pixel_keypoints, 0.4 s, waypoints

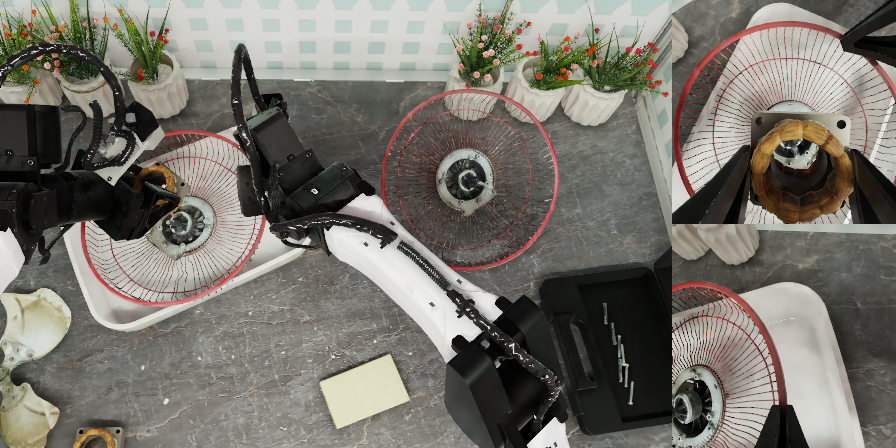R -102 -62 853, -37 -17 91, 93 -15 34, 5. L -231 -44 776, 47 -12 88, 76 57 -33, 58. Camera 867, 2 -43 -90

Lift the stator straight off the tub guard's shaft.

R453450500421436501435433499 L233457479332470484298429480
